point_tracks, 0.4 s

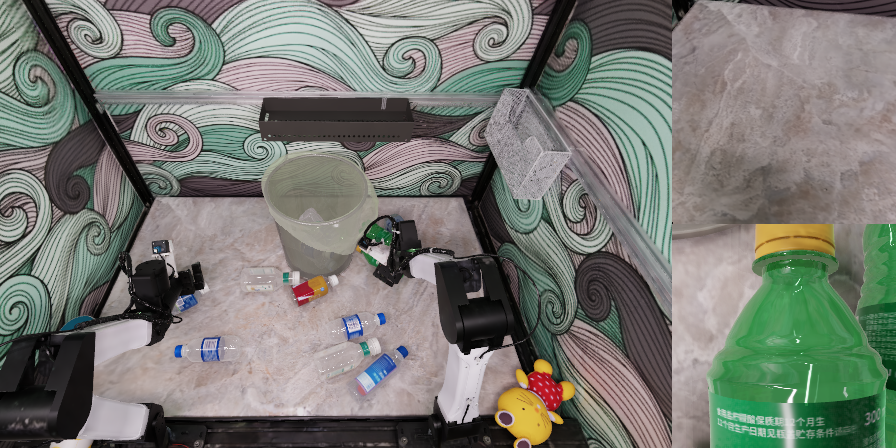R 148 114 1021, -18 12 98, 52 -83 20, 77. L -411 116 911, -16 -37 92, 98 -12 12, 94. Camera 881, 1 -65 -76
0: (400.9, 262.0, 0.904)
1: (378.1, 277.0, 1.012)
2: (394.1, 248.8, 1.031)
10: (166.2, 293.2, 0.801)
11: (201.9, 265.1, 0.918)
12: (156.7, 271.0, 0.904)

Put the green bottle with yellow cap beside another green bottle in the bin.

0: (400.6, 262.3, 0.915)
1: (382.4, 268.2, 1.028)
2: (388.6, 257.1, 1.035)
10: (166.2, 293.1, 0.801)
11: (201.8, 265.0, 0.918)
12: (156.6, 271.0, 0.904)
